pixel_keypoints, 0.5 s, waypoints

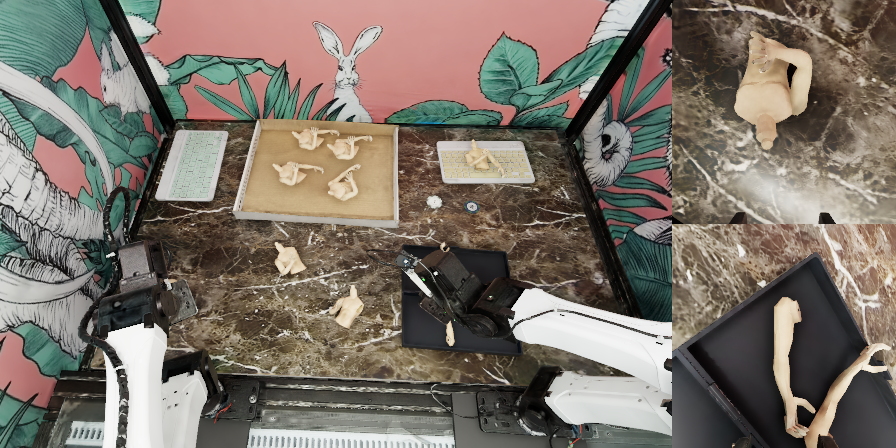R 203 120 817, -5 -8 100, 60 -80 -4, 29. L -317 157 760, -26 19 95, 88 -35 32, 33. Camera 831, -1 -54 -84

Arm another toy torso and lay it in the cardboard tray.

R619611500592600500605575500 L325632514344619510319635511
